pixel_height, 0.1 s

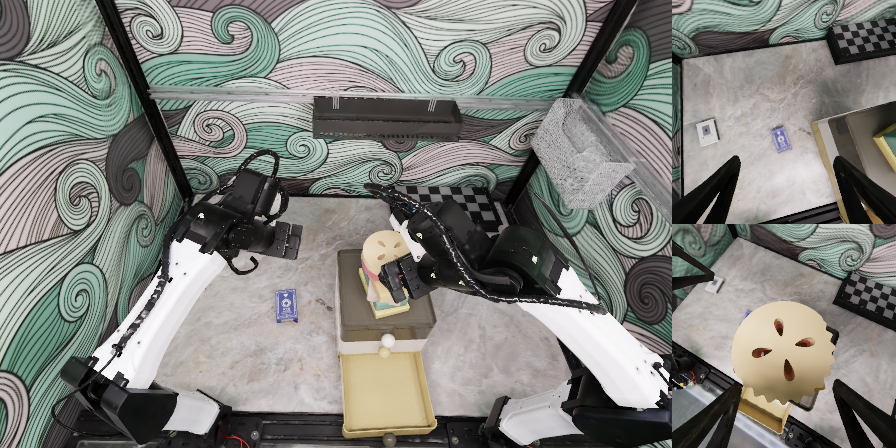R 138 528 358, -30 79 54, 87 0 49, 92. L -114 573 456, 17 80 57, 97 -4 -22, 92. Camera 877, 2 75 66, 100 -2 0

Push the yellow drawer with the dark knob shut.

R406268348500501499501 L275239305500500500501
